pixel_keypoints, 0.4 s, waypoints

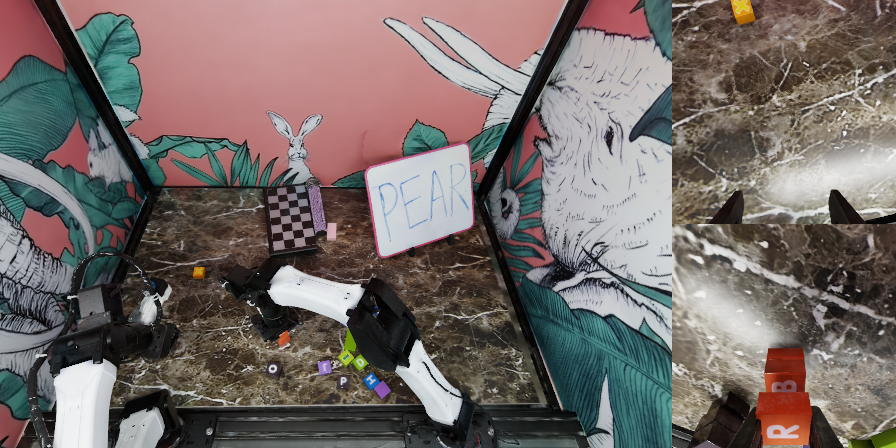R -135 264 873, -1 64 77, 78 -47 40, 29. L -376 237 777, 7 19 98, 98 18 -11, 54. Camera 910, 2 -63 -78

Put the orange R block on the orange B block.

R440632516440671517452656512 L293672500346667500312656501
